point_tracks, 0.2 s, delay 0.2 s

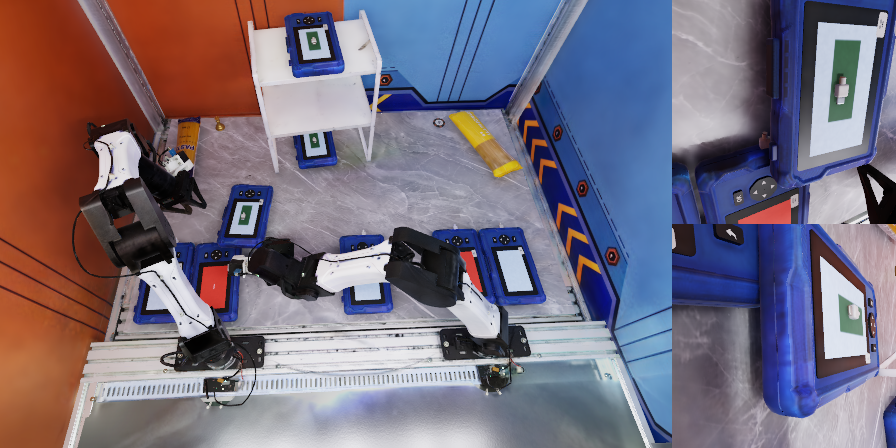R -169 66 944, -45 -32 83, 6 -94 -33, 54. L -344 -42 915, 44 46 77, 90 -27 -35, 42. Camera 912, 0 -50 -87
0: (285.1, 270.3, 0.844)
1: (269.0, 263.5, 0.957)
2: (269.1, 236.5, 0.932)
10: (155.1, 179.6, 0.823)
11: (204.9, 203.1, 0.904)
12: (185.5, 210.4, 0.926)

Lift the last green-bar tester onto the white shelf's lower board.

0: (288.3, 274.5, 0.854)
1: (270.2, 258.7, 0.962)
2: (265.3, 235.5, 0.918)
10: (155.1, 179.5, 0.823)
11: (204.8, 203.1, 0.904)
12: (185.6, 210.3, 0.926)
